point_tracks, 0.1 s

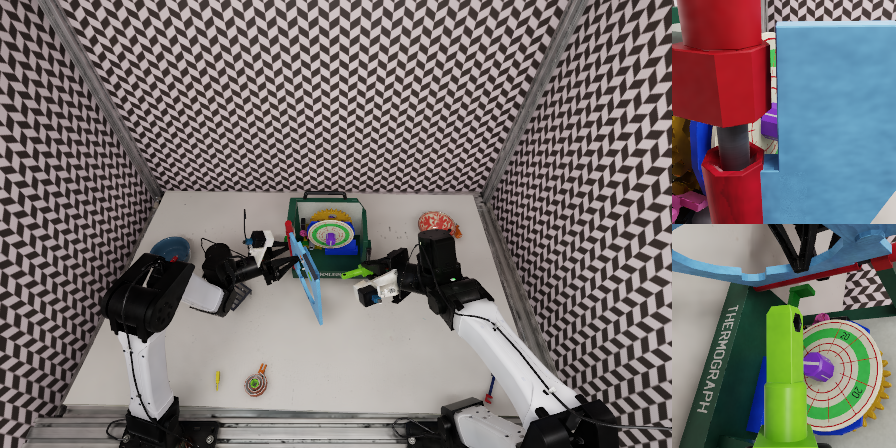R 73 102 764, -71 -6 70, -18 -95 -26, 19. L -114 74 890, 91 -32 26, 41 70 -59, 42. Camera 870, 0 -64 -77
0: (415.7, 278.4, 0.680)
1: (370.1, 277.5, 0.769)
2: (367.3, 261.4, 0.759)
10: (247.2, 268.7, 0.859)
11: (296.3, 261.4, 0.872)
12: (288.3, 243.7, 0.908)

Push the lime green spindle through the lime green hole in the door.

0: (410.7, 271.3, 0.682)
1: (363.5, 265.4, 0.764)
2: (362.0, 257.5, 0.757)
10: (247.3, 268.8, 0.859)
11: (293.6, 255.3, 0.884)
12: (291.0, 249.6, 0.896)
